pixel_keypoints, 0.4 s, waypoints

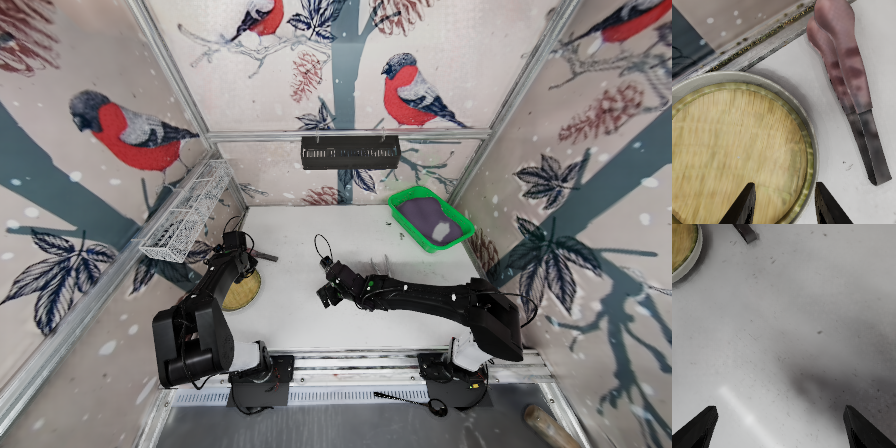R -25 225 714, -49 17 85, 74 -43 51, 94. L -364 181 768, -33 34 88, 55 -69 47, 45. Camera 795, -1 -64 -77

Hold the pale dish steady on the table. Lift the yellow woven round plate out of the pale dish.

R487616503453625469476584491 L398587461407576465394591475
